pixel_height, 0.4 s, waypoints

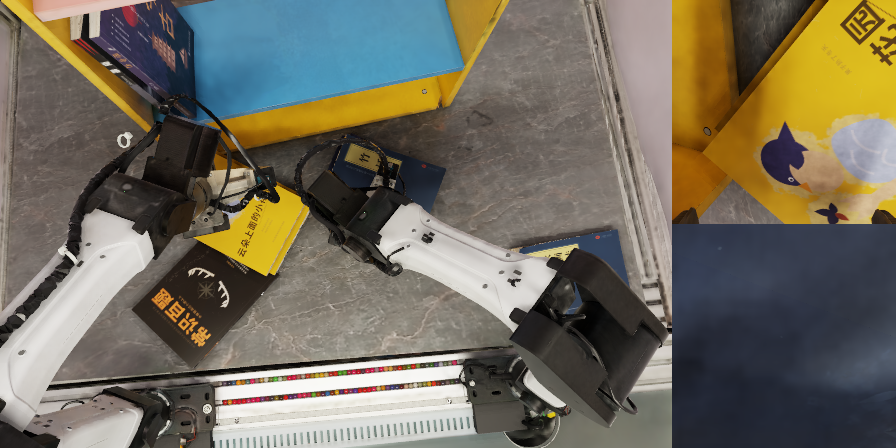R 55 742 121, 5 99 14, 96 -1 -27, 76. L -209 660 185, -9 92 38, 18 39 -90, 85. Camera 756, 0 98 18, 100 0 0

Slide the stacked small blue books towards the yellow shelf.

R379211020504484499500 L205186097500500500501
